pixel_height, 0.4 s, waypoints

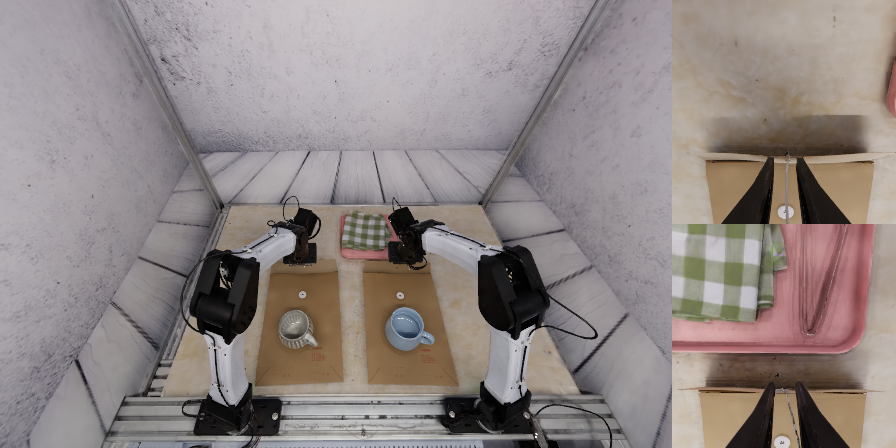R 211 743 493, 0 95 33, 100 0 -2, 20. L -120 745 490, -2 95 32, 100 1 4, 20. Camera 802, -1 75 66, 100 1 0

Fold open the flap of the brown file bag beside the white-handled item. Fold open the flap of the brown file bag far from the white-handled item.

R400256072500500500501 L302258072501500500501
